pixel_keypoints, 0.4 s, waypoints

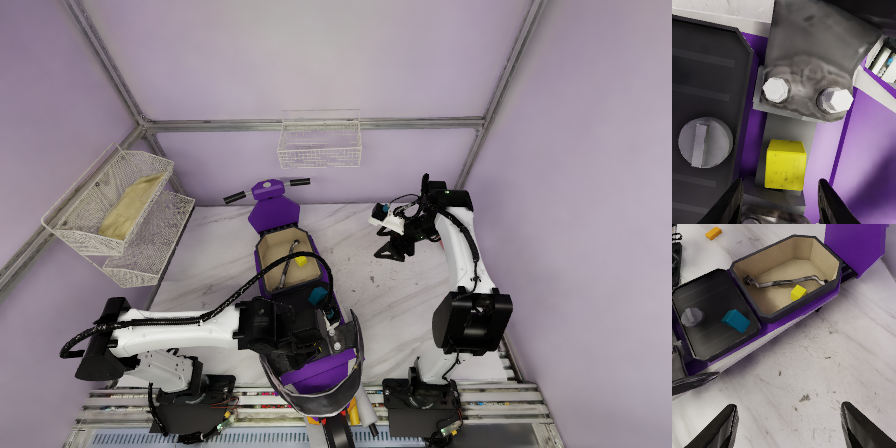R 120 54 747, -70 35 62, 21 -74 64, 71. L -67 305 692, 29 47 83, 50 67 -55, 46. Camera 869, -1 -65 -76

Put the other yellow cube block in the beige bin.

R583507500542547504545513497 L456679539484706527472667534
